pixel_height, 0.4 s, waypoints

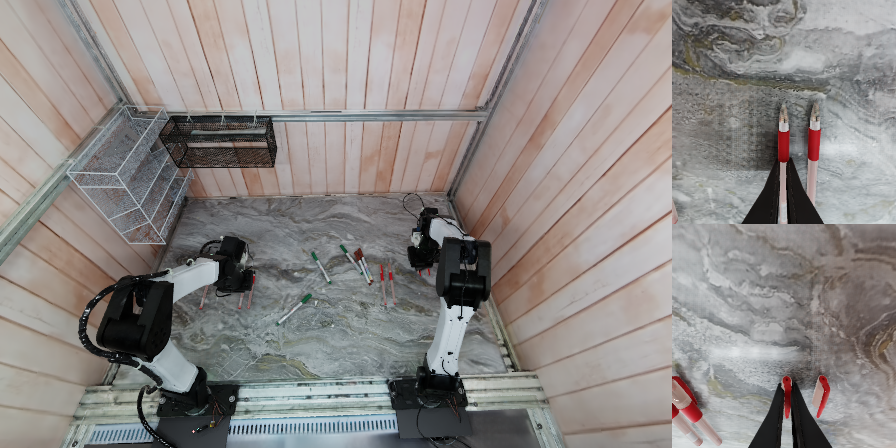R 290 876 510, 0 100 -1, 100 0 3, 9. L -312 875 439, -1 97 25, 100 0 1, 8. Camera 889, 0 78 63, 100 0 0

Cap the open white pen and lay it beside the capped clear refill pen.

R420265033500500500491 L241284034505500499492
